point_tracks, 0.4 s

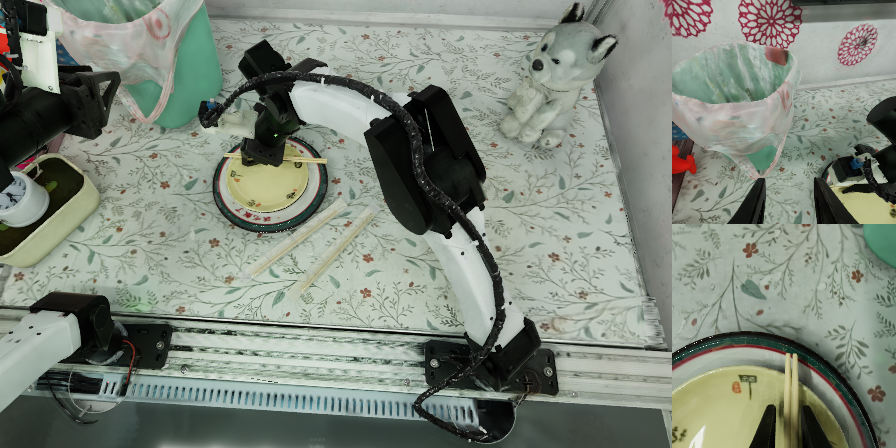R -161 -126 796, -54 32 78, 7 -90 42, 17. L -314 -193 568, 25 -65 72, 96 24 -12, 35. Camera 717, -1 -43 -90
0: (277.5, 123.1, 0.703)
1: (247.6, 164.1, 0.789)
2: (250.7, 147.6, 0.804)
10: (28.3, 121.2, 0.482)
11: (116.9, 82.3, 0.565)
12: (79.4, 74.1, 0.572)

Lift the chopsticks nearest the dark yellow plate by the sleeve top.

0: (277.9, 106.3, 0.656)
1: (242.2, 146.9, 0.741)
2: (245.4, 128.8, 0.754)
10: (39.8, 158.2, 0.489)
11: (126.6, 107.2, 0.560)
12: (89.5, 96.7, 0.569)
